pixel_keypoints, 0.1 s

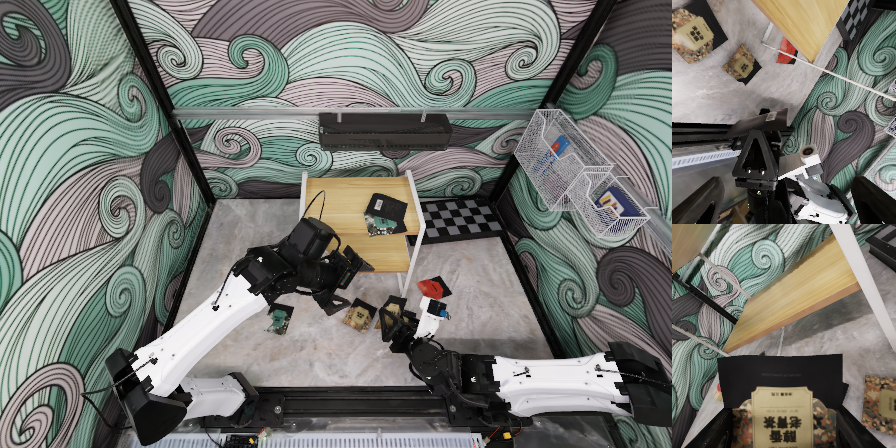R 140 222 744, -39 -53 75, 76 28 59, 67. L 47 134 666, 72 29 63, 52 -83 -21, 92. Camera 890, 0 -64 -76

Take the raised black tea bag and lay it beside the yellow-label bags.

R580692512539640539562646519 L480575441534550464502610478
